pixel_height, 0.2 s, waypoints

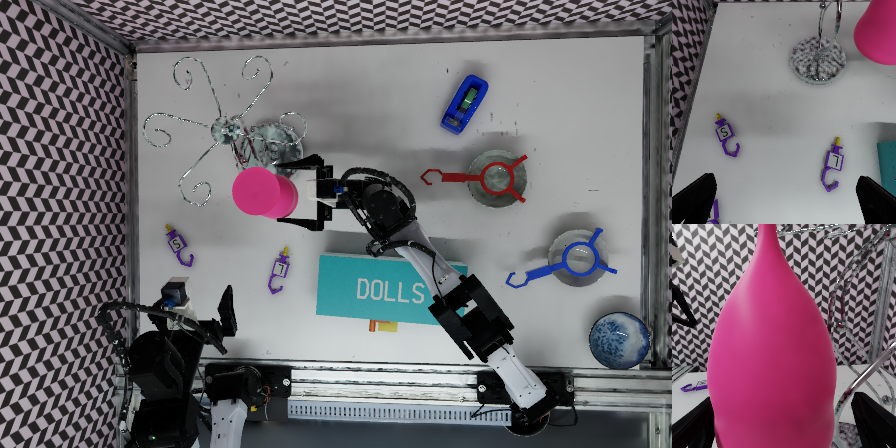R -184 888 36, -98 -19 2, 1 3 100, 93. L -329 853 -145, -1 71 70, 100 0 1, 93. Camera 1071, -10 99 -2, 100 10 0

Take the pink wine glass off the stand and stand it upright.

R275195186499500500499 L202292219500500500500
